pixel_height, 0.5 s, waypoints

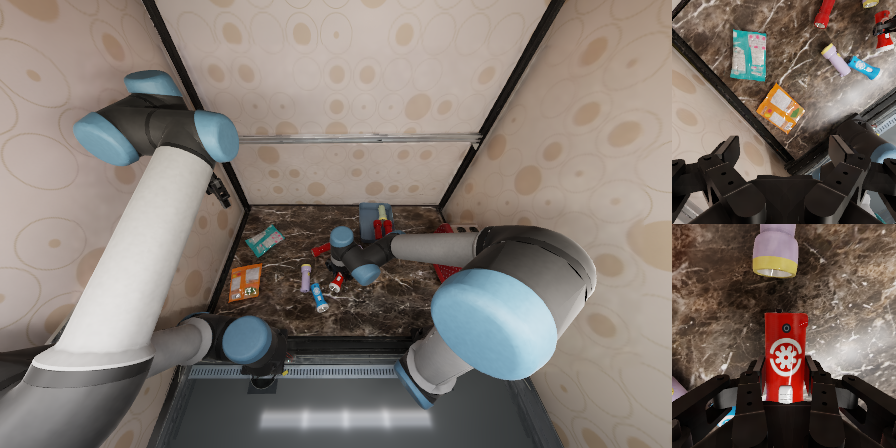R 22 816 391, 1 100 0, 89 -1 -46, 34. L -343 416 444, 0 100 0, 77 0 -64, 85. Camera 884, 0 77 64, 100 0 0

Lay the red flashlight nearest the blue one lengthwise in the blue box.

R341269125501500501467 L218198468
